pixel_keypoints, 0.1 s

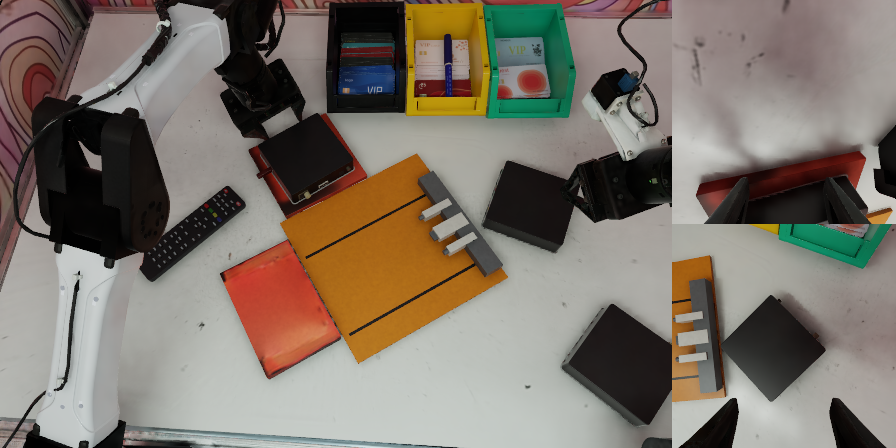R 309 -49 634, -20 0 98, 93 -31 19, 66. L -85 -154 810, 25 34 91, 86 -50 -5, 51. Camera 696, -5 -42 -91

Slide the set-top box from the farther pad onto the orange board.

R816466493704487487757471495 L423287489472344488434377488
